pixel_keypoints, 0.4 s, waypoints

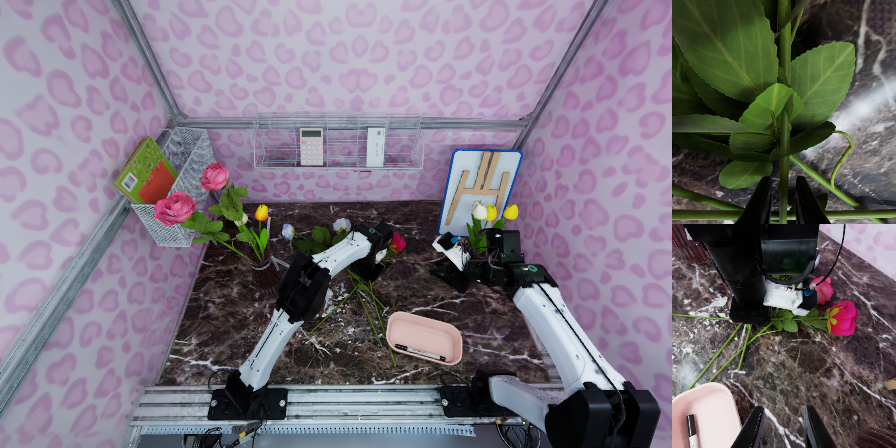R 276 121 766, -58 5 81, 64 -59 49, 26. L 99 182 962, 5 60 80, 75 50 -42, 19. Camera 885, -1 -63 -77

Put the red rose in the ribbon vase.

R643572500595577497605557502 L530553500531581504526576496
